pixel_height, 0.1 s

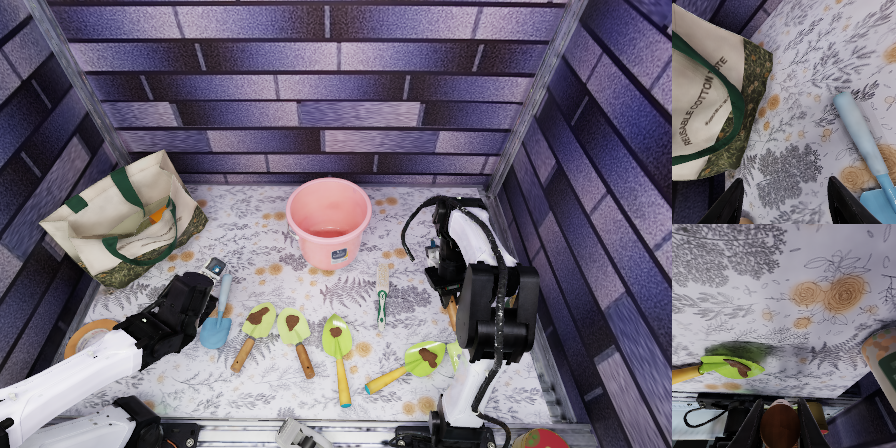R 259 771 406, 12 95 -29, 98 -6 21, 22. L -334 753 434, -26 55 80, 73 65 -21, 59. Camera 881, 0 77 64, 100 0 0

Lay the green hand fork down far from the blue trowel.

R464320081479499500478 L184290125495500521501
